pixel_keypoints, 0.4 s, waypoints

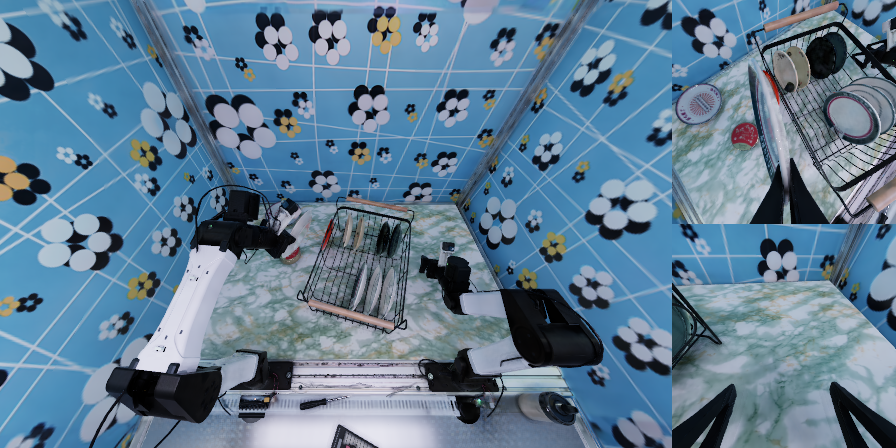R 396 141 832, 13 -37 92, 99 9 -10, 93. L -134 47 624, 47 11 88, 74 50 -46, 6. Camera 798, 0 -64 -77

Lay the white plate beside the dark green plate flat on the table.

R609580500 L409529639435521639433515621
